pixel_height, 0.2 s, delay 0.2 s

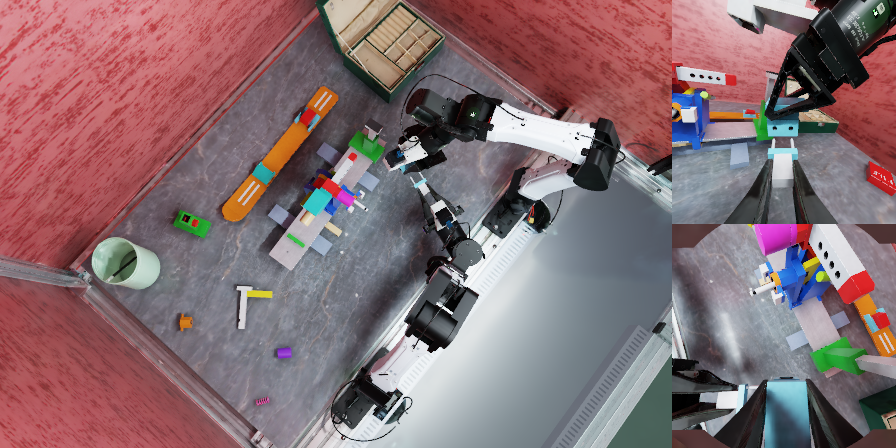R 161 1153 385, -49 85 -21, -50 -7 87, 36. L 217 1194 326, -51 -8 86, 85 -22 48, 17. Camera 1323, 0 98 20, 100 0 0

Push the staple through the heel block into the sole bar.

R402161173503500502464 L426194135501499500483
